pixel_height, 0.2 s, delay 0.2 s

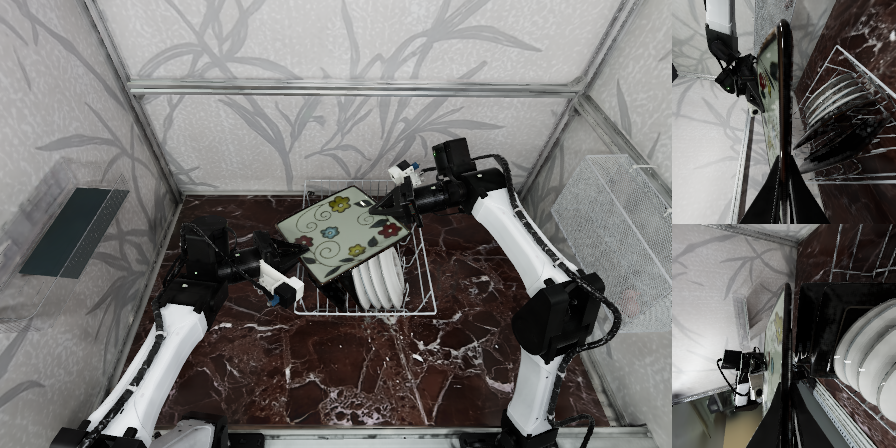R 90 572 514, -93 38 2, 38 93 4, 7. L -62 584 417, 88 22 43, -11 96 -27, 7. Camera 882, 1 77 64, 100 -1 0

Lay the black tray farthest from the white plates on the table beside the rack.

R376211311500500500544 L301250298500497500493
